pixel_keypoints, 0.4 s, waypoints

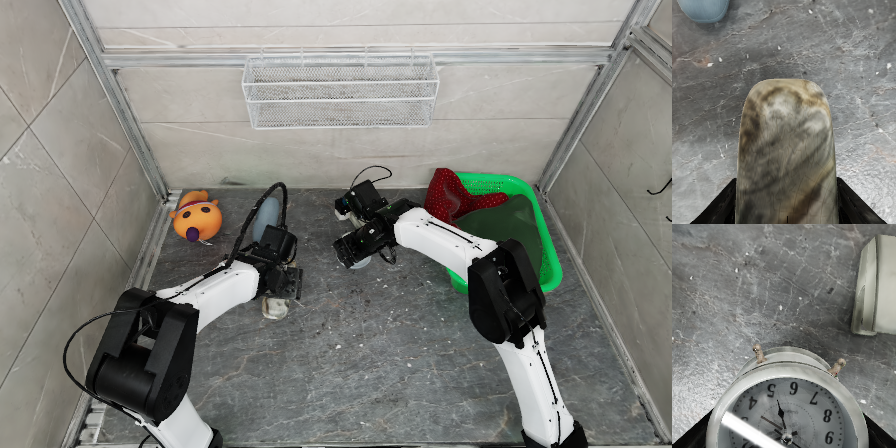R 49 63 963, -25 31 92, 82 -43 37, 86. L -129 142 908, 3 25 97, 100 8 -5, 62. Camera 860, -1 -65 -76

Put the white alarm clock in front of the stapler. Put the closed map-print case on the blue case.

R527519556504549558524532540 L422497588442510580426509578
